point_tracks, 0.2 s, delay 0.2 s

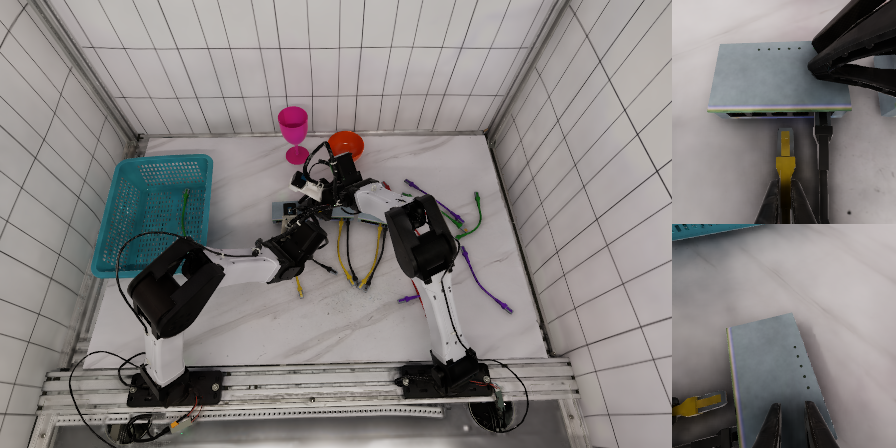R -95 -52 1028, -79 16 59, 17 -86 47, 15. L -118 38 998, -10 -28 95, 99 -6 9, 6. Camera 915, 1 -48 -88
0: (336.3, 196.5, 0.958)
1: (300.9, 210.6, 1.020)
2: (303.6, 200.2, 1.037)
10: (292.2, 253.9, 0.884)
11: (297.3, 237.7, 0.999)
12: (287.8, 238.3, 0.997)

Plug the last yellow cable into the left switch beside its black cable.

0: (336.9, 198.6, 0.963)
1: (302.4, 213.4, 1.027)
2: (305.2, 202.9, 1.044)
10: (294.6, 251.9, 0.885)
11: (299.5, 236.0, 1.000)
12: (292.2, 236.5, 0.999)
